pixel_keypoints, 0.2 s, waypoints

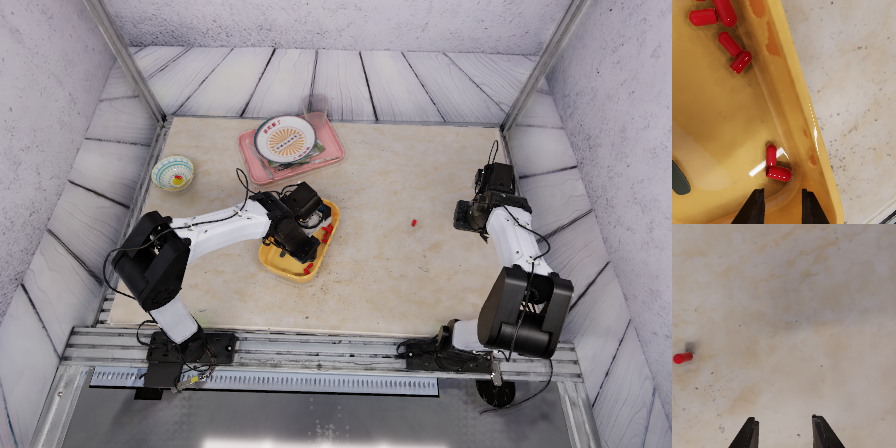R 336 -9 956, 8 8 99, 98 18 -9, 29. L -69 78 956, 28 45 85, 74 46 -49, 19. Camera 951, 1 -48 -87

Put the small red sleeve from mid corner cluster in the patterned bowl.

R646487500620492500642497500 L458524537479557536471547531
